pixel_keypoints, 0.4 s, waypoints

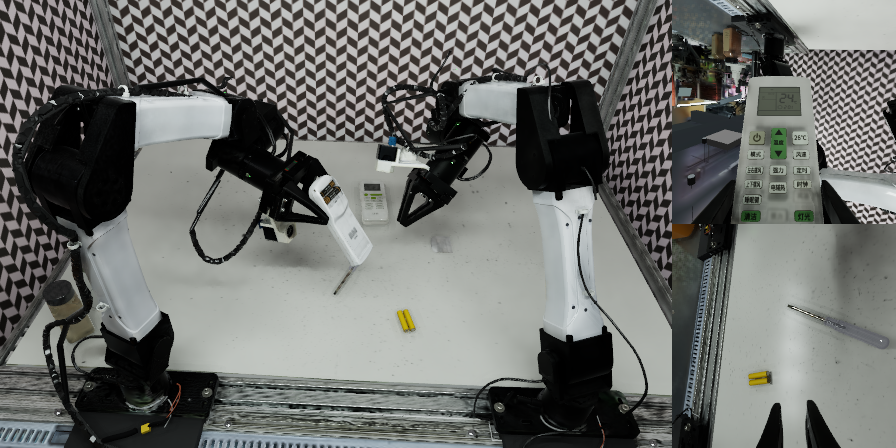R 123 -10 894, -58 80 14, -5 -21 98, 13. L -10 -24 753, 86 48 -16, 43 -52 74, 53. Camera 707, 0 -75 -66

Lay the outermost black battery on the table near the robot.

R625400470571471478572472473 L426419500498468481489483520
